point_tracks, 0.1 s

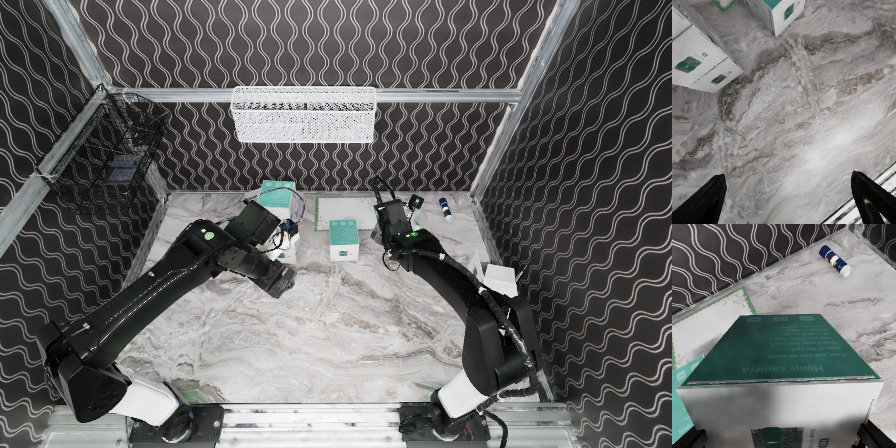R 169 27 900, 20 -11 97, 89 44 -13, 81. L -139 112 758, 25 33 91, 78 50 -39, 92. Camera 895, 1 -63 -78
0: (397.2, 241.2, 0.783)
1: (381.2, 225.9, 0.906)
2: (415.2, 242.3, 0.893)
10: (249.8, 261.1, 0.649)
11: (292.8, 286.8, 0.737)
12: (258.5, 259.8, 0.780)

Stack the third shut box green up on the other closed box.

0: (391.7, 228.8, 0.768)
1: (378.1, 201.4, 0.874)
2: (411.6, 215.7, 0.871)
10: (249.7, 261.1, 0.649)
11: (292.9, 286.9, 0.736)
12: (258.4, 259.8, 0.780)
